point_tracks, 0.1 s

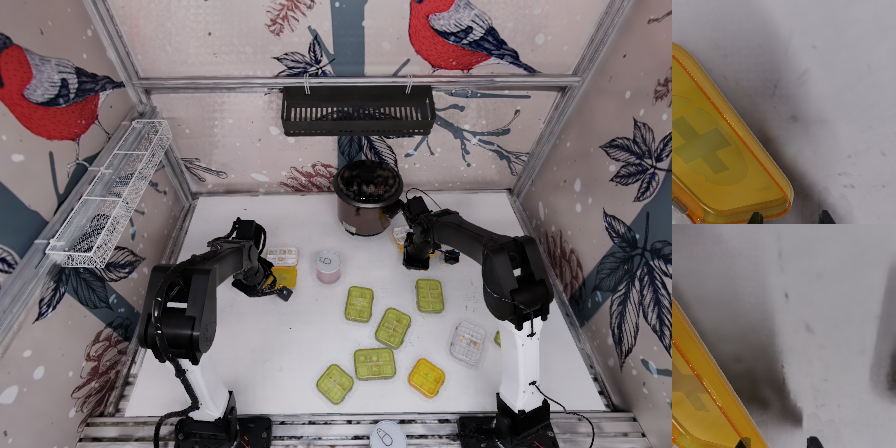R 217 111 1012, -6 47 88, -14 87 -47, 24. L -213 169 968, 3 45 89, -51 78 -37, 24. Camera 872, -1 -65 -76
0: (421.1, 245.0, 0.906)
1: (410.2, 255.1, 1.023)
2: (409.6, 269.0, 1.002)
10: (249.2, 270.1, 0.861)
11: (255.6, 290.7, 0.960)
12: (264.8, 277.6, 0.976)

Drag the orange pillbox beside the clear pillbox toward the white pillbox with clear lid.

0: (420.6, 246.4, 0.916)
1: (409.8, 256.7, 1.032)
2: (409.2, 270.5, 1.010)
10: (251.0, 270.9, 0.868)
11: (257.7, 292.1, 0.966)
12: (267.0, 279.0, 0.983)
